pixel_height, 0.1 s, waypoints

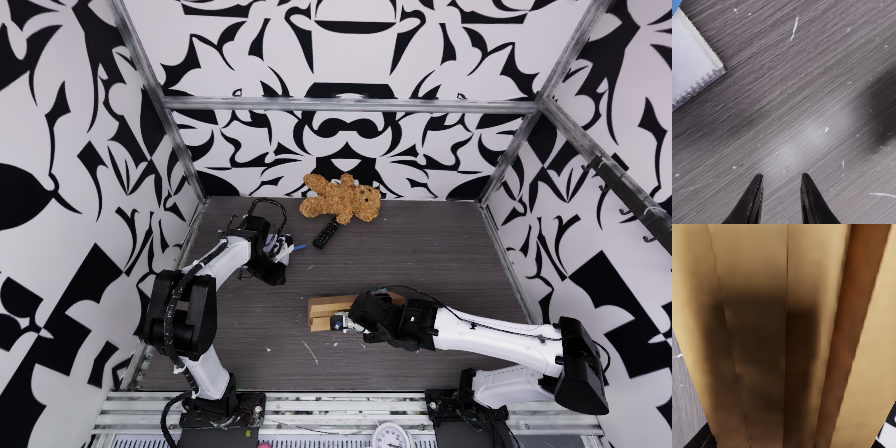R 104 742 320, -18 80 57, -6 -59 81, 65. L -152 810 449, 31 95 10, 82 -21 -53, 28. Camera 885, 2 77 64, 100 -3 0

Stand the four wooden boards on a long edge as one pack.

R364305169486509511485 L284268077505520503501
